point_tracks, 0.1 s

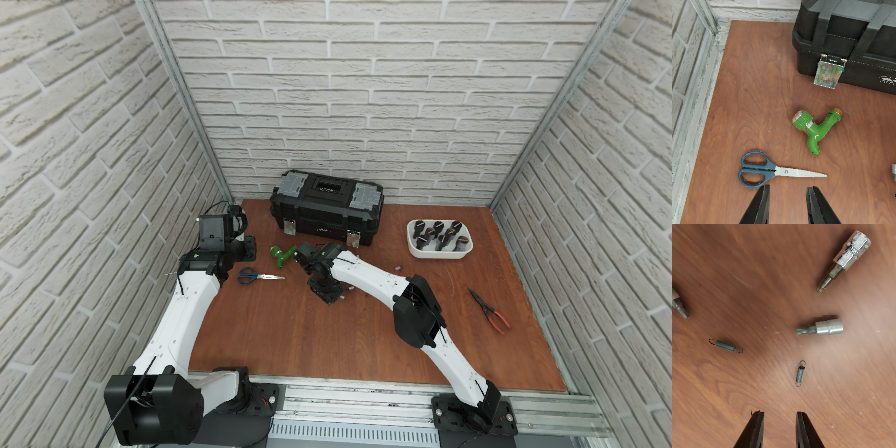R -34 233 869, -5 60 80, 76 54 -36, 23. L -263 58 785, -1 -10 99, 100 -1 1, 21. Camera 870, -1 -64 -77
0: (326.5, 279.8, 0.774)
1: (320.6, 291.9, 0.877)
2: (330.6, 300.4, 0.862)
10: (229.9, 252.2, 0.666)
11: (252.7, 243.7, 0.785)
12: (238.6, 243.9, 0.785)

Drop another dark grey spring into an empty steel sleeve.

0: (328.2, 283.6, 0.794)
1: (324.2, 297.1, 0.895)
2: (334.1, 305.4, 0.876)
10: (229.9, 252.2, 0.666)
11: (252.8, 243.7, 0.785)
12: (238.6, 243.8, 0.785)
